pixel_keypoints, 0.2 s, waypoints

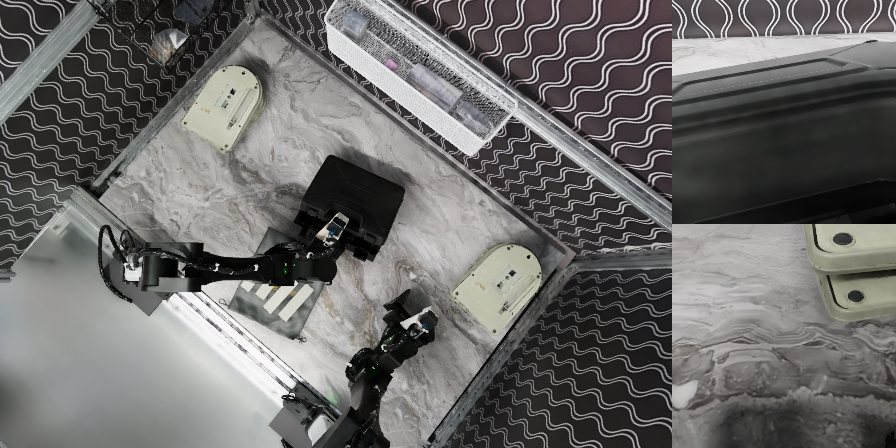R 217 218 1041, 60 -56 57, 67 74 1, 93. L 15 -12 1030, 53 -72 44, 80 59 -1, 0. Camera 1096, 0 -13 -99

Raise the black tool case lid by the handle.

R559673500 L490510453521460444515452445
